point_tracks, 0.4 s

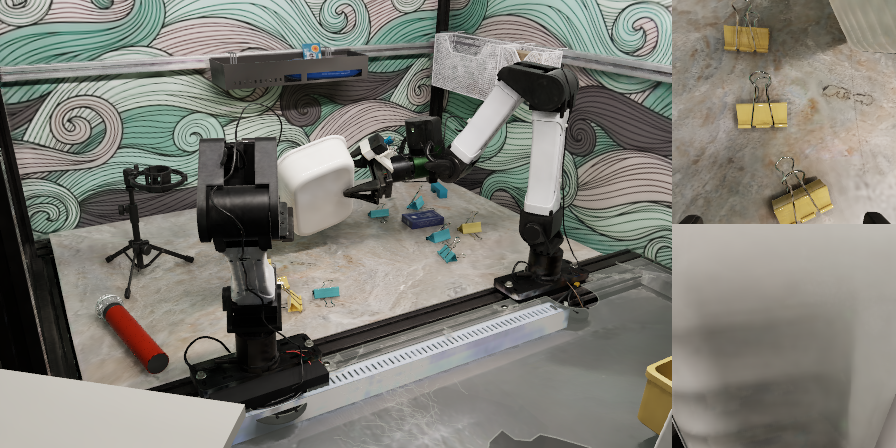R 20 -97 1280, -98 18 -10, -20 -83 52, 73. L -139 24 1165, -2 37 93, 100 -4 4, 73. Camera 603, 0 -92 -39
0: (400.9, 168.3, 1.291)
1: (350.3, 195.6, 1.256)
2: (341.1, 160.8, 1.304)
10: (257.4, 211.9, 1.054)
11: (288.0, 235.5, 1.167)
12: (239.1, 237.4, 1.163)

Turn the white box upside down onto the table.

0: (409.1, 166.4, 1.308)
1: (357.1, 178.2, 1.261)
2: (353.0, 178.4, 1.340)
10: (255.5, 210.4, 1.057)
11: (283.5, 231.6, 1.174)
12: (234.1, 233.5, 1.165)
